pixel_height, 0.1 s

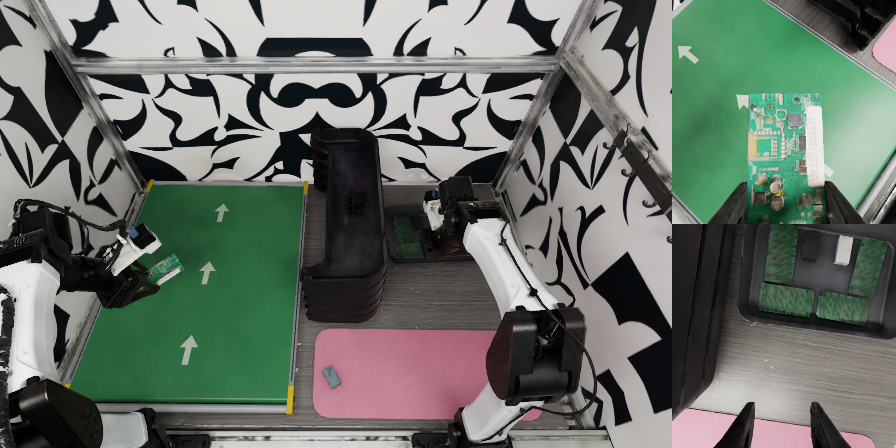R 233 737 495, -3 93 36, 98 -4 18, 38. L -369 673 375, 44 82 37, 64 1 -77, 47. Camera 911, 1 79 61, 100 -1 0

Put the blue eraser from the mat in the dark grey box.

R432261186501497498508 L147280239500500500489
